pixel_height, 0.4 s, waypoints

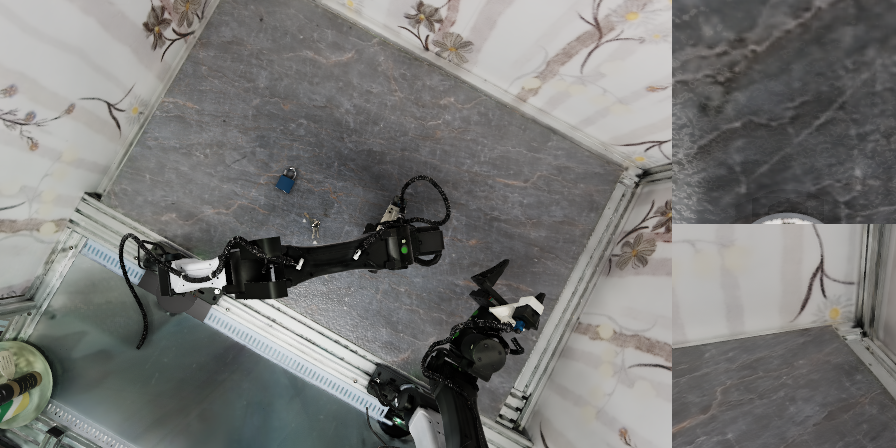R 382 759 -78, 69 7 73, 73 3 -69, 95. L 110 906 -4, -1 100 0, 92 1 -38, 50. Camera 920, 1 100 5, 100 -1 0

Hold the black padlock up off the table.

R521281164498494497495 L378245014500500500469
